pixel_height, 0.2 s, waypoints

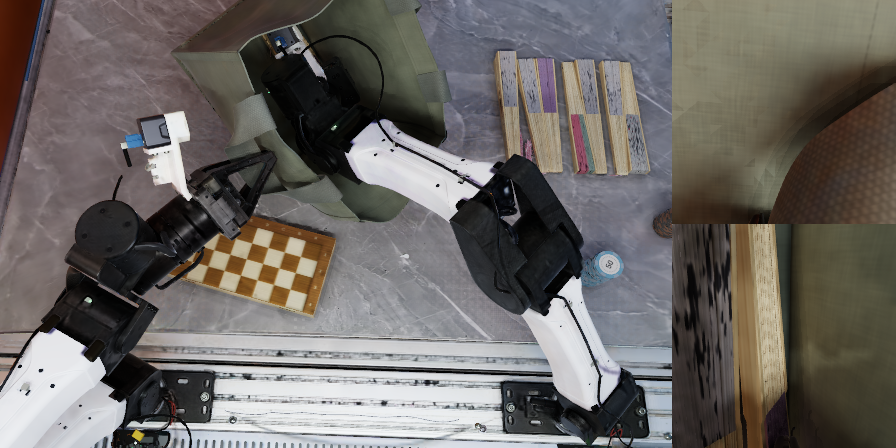R -31 730 488, -2 51 86, 87 -42 26, 0. L -88 566 260, 72 3 69, 45 -77 -44, 18. Camera 817, -1 95 31, 100 1 0

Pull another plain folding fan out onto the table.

R317075082498498501500 L262161251500500500482
